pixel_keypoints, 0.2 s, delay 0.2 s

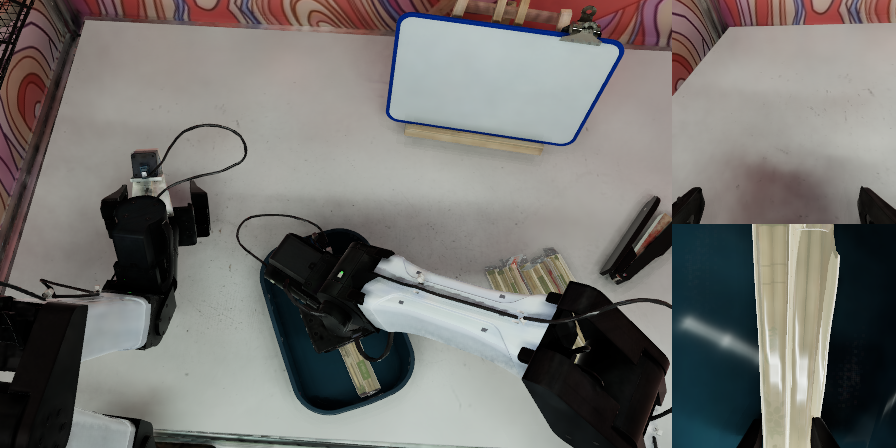R 6 145 837, -5 33 94, 92 -35 18, 30. L -257 -47 859, -19 -63 75, 98 -8 18, 91. Camera 838, 1 -42 -91

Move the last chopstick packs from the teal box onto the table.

R512634516497667515518653511 L321533500
